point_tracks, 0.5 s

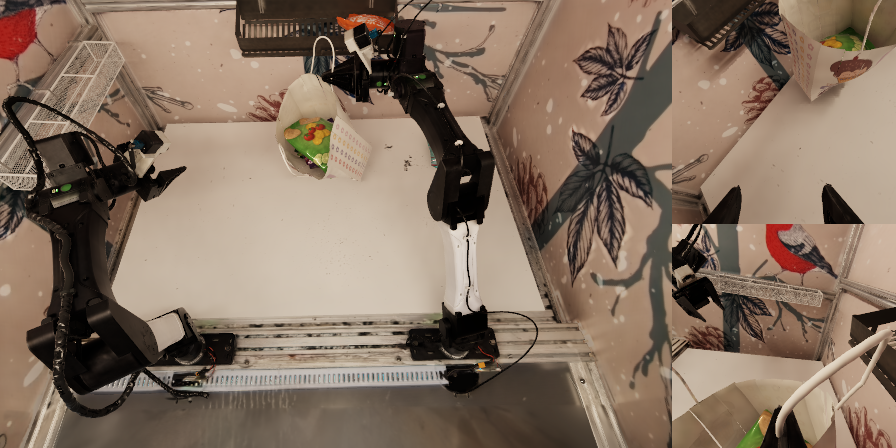R -18 -326 776, -100 4 4, -2 -92 40, 2. L -345 -135 734, 53 -46 72, 63 78 4, 52. Camera 855, -2 -52 -85
0: (382.1, 74.5, 0.772)
1: (328.0, 81.1, 0.772)
2: (327.9, 73.7, 0.781)
10: (115.6, 180.5, 0.647)
11: (182.6, 173.1, 0.735)
12: (160.4, 146.0, 0.732)

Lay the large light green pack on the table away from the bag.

0: (378.2, 87.1, 0.802)
1: (326.2, 94.3, 0.800)
2: (325.8, 87.4, 0.808)
10: (115.7, 180.5, 0.647)
11: (183.7, 174.5, 0.735)
12: (159.4, 144.7, 0.732)
